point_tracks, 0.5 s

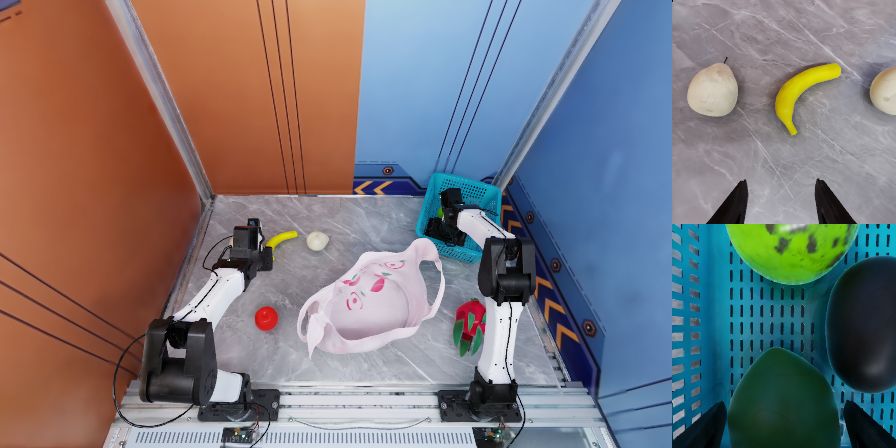R 381 46 1076, 14 31 94, 93 28 -23, 85. L -232 96 922, -3 -5 100, 100 -1 3, 50. Camera 905, 1 -63 -78
0: (449.7, 226.8, 0.963)
1: (427.8, 232.6, 1.088)
2: (457.4, 241.1, 1.064)
10: (250.3, 262.1, 0.803)
11: (271.6, 255.1, 0.924)
12: (248.8, 255.5, 0.921)

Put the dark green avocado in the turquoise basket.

0: (456.7, 216.6, 0.896)
1: (432.2, 223.8, 1.021)
2: (464.1, 232.5, 0.997)
10: (250.4, 262.2, 0.803)
11: (271.8, 255.1, 0.924)
12: (248.5, 255.5, 0.921)
